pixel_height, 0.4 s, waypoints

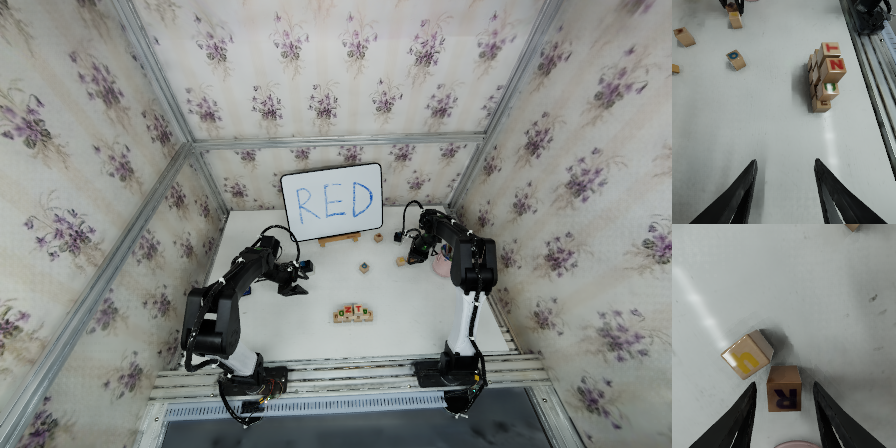R 316 881 581, -23 97 9, 38 1 93, 52. L -110 793 405, 70 71 2, 4 -1 -100, 52. Camera 910, 0 76 66, 100 0 0

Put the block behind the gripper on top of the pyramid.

R411258023499499500501 L305285117500500500499
